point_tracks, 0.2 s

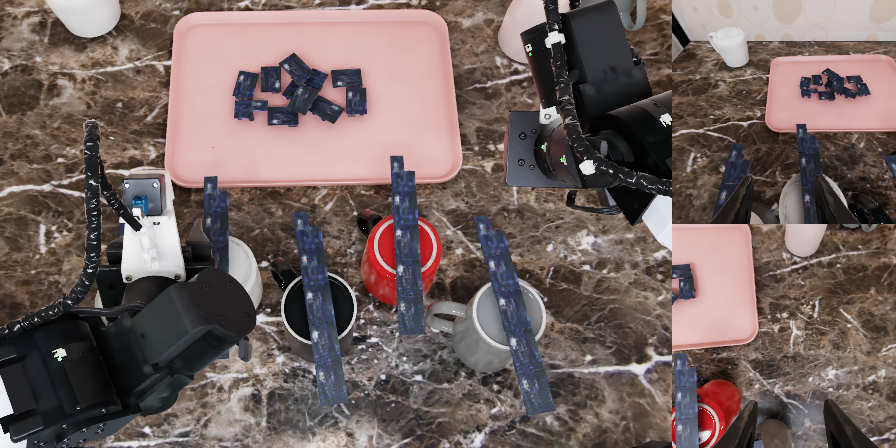R 204 -73 667, 7 -11 99, 100 3 -7, 49. L -159 8 659, -6 -62 79, 100 -2 6, 43. Camera 787, 2 -38 -93
0: (578.4, 150.0, 0.548)
1: (508.4, 148.6, 0.669)
2: (579.7, 150.4, 0.665)
10: (153.6, 323.0, 0.564)
11: (204.7, 231.8, 0.661)
12: (139.0, 233.1, 0.657)

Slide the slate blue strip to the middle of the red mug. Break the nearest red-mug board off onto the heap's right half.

0: (522.0, 170.5, 0.535)
1: (458.1, 217.5, 0.650)
2: (530.6, 220.2, 0.647)
10: (210.0, 375.5, 0.537)
11: (246.2, 282.4, 0.642)
12: (179.0, 288.7, 0.635)
